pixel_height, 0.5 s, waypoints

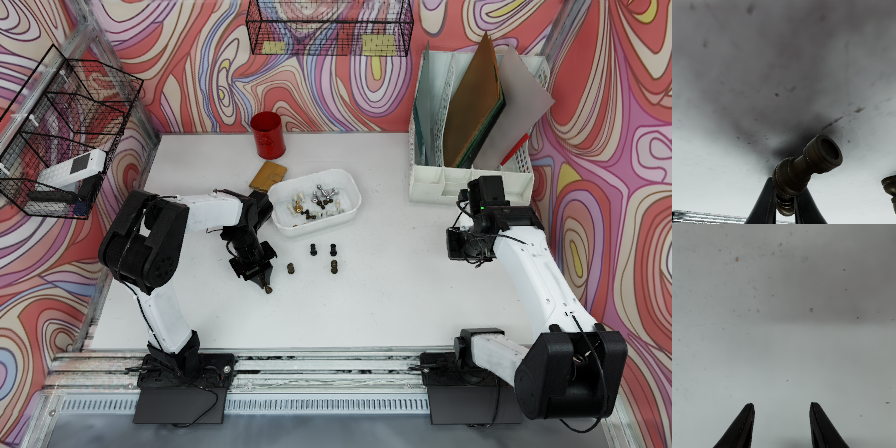R 270 742 424, 0 94 33, 100 0 0, 37. L -188 863 406, 18 94 -29, 83 1 55, 14. Camera 879, -1 83 56, 100 1 0

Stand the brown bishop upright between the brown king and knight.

R461250136500500500501 L260273065505501504486
